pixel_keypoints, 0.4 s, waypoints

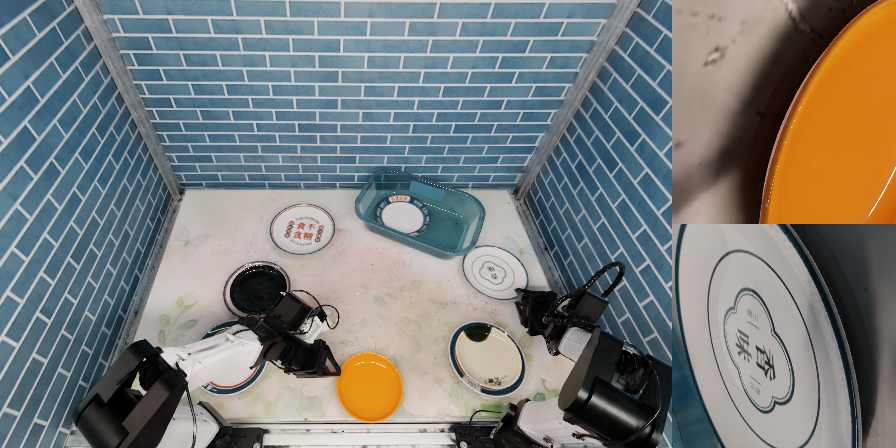R 471 189 924, -11 -25 96, 11 96 26, 31. L -12 332 815, 68 56 47, 71 -32 -63, 31. Camera 890, 1 -63 -77

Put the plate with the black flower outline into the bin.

R708651525677601522677632523 L456688500504718497486720503
